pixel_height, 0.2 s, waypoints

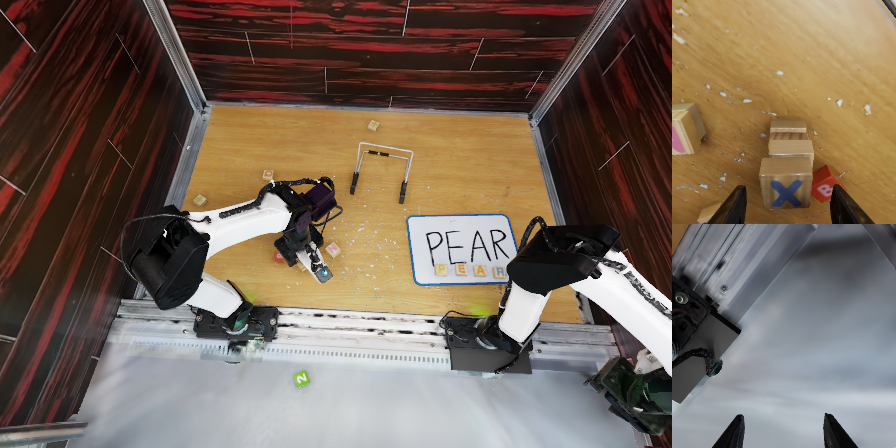R 490 714 17, 0 100 0, 62 0 -78, 50. L -90 820 342, -1 100 0, -80 0 -60, 49. Camera 889, 0 89 46, 100 0 0

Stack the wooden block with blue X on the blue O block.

R603396175500500500501 L294243115500475499501
